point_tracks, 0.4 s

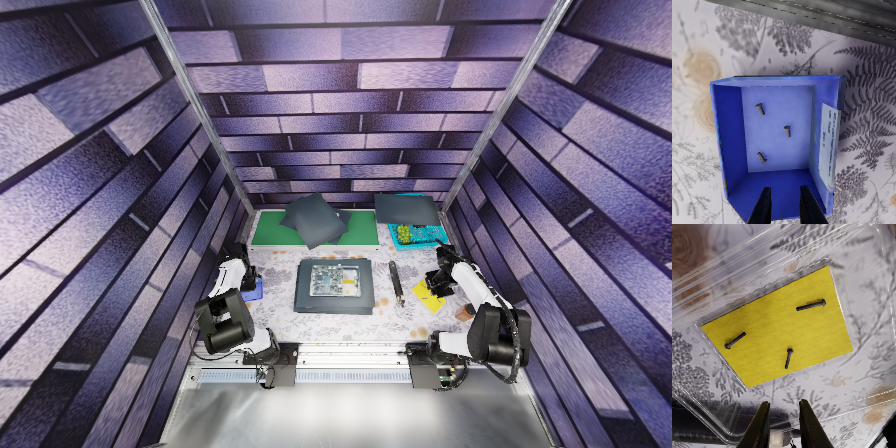R 397 279 841, 1 63 78, 21 76 -61, 21. L -369 264 874, -16 57 81, -19 -82 54, 20. Camera 920, -2 -63 -78
0: (443.2, 279.2, 0.748)
1: (429.2, 286.5, 0.854)
2: (434.1, 296.0, 0.828)
10: (244.7, 275.1, 0.777)
11: (250.5, 280.8, 0.885)
12: (250.1, 289.9, 0.863)

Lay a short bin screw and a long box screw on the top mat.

0: (443.1, 279.2, 0.748)
1: (429.1, 286.4, 0.854)
2: (434.1, 296.1, 0.828)
10: (243.9, 274.7, 0.776)
11: (248.3, 280.8, 0.882)
12: (248.0, 289.8, 0.860)
